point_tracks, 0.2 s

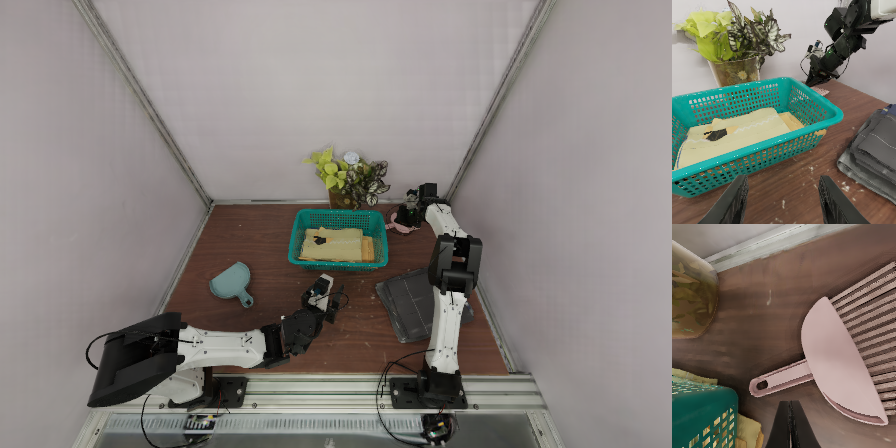R 258 -15 963, -35 15 92, 91 28 30, 0. L -9 179 672, 46 -58 68, 89 36 -29, 48. Camera 798, -1 -65 -76
0: (416.7, 215.2, 0.852)
1: (395.4, 219.7, 0.960)
2: (399.3, 221.1, 0.966)
10: (311.3, 320.3, 0.591)
11: (343.4, 290.2, 0.663)
12: (322.8, 279.9, 0.682)

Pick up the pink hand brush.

0: (416.6, 215.2, 0.852)
1: (395.3, 219.7, 0.960)
2: (399.3, 221.1, 0.966)
10: (310.3, 319.2, 0.590)
11: (341.4, 286.9, 0.659)
12: (320.1, 277.7, 0.678)
